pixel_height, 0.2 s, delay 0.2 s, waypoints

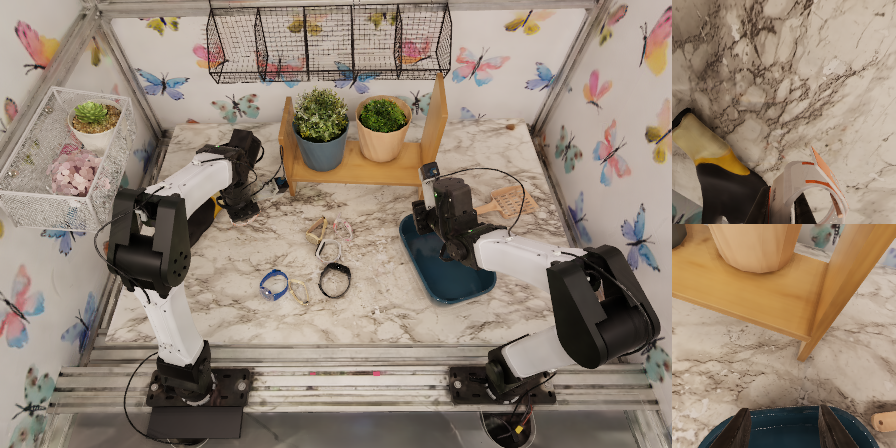R 193 754 554, -13 56 82, 96 -12 24, 40. L -244 791 564, -15 96 23, 40 27 -87, 12. Camera 883, -2 83 55, 100 2 0

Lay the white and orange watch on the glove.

R414208120483500489492 L226206106503479503496
